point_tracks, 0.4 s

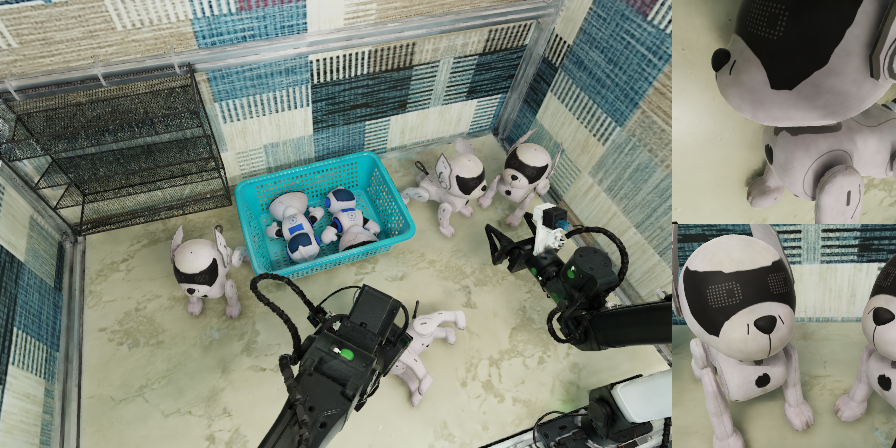R 353 0 837, -35 -71 60, 94 -25 25, 92. L 69 226 687, 30 28 91, 61 -79 4, 91. Camera 823, 1 -57 -82
0: (549.4, 270.6, 0.765)
1: (486.7, 231.3, 0.824)
2: (532.7, 217.4, 0.851)
10: (359.6, 361.2, 0.578)
11: (397.8, 333.1, 0.690)
12: (357.3, 386.7, 0.685)

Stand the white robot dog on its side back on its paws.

0: (549.5, 270.5, 0.765)
1: (486.8, 231.2, 0.823)
2: (532.8, 217.3, 0.851)
10: (340.6, 371.9, 0.580)
11: (388.7, 330.8, 0.680)
12: (353.7, 385.7, 0.694)
